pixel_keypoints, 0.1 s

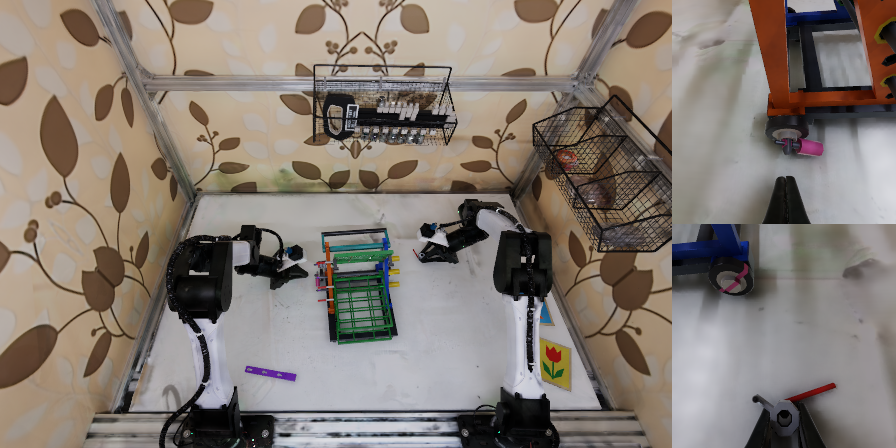R 266 99 1059, -74 46 49, -1 -74 67, 16. L -94 145 1004, 84 26 47, 8 81 -59, 0. Camera 898, 0 -63 -77

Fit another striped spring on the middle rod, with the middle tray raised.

R625522492589552498588544488 L430571502469589496470579497
